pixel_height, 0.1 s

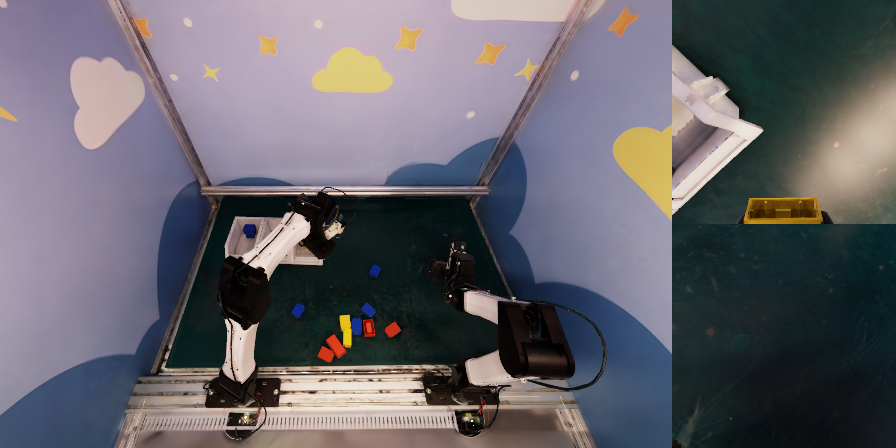R 393 846 486, 20 62 76, 97 1 -26, 97. L -45 763 491, 14 98 14, 70 0 -72, 30. Camera 908, 0 78 63, 100 0 0

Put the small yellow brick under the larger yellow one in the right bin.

R447267063500500500500 L315243145505473501470
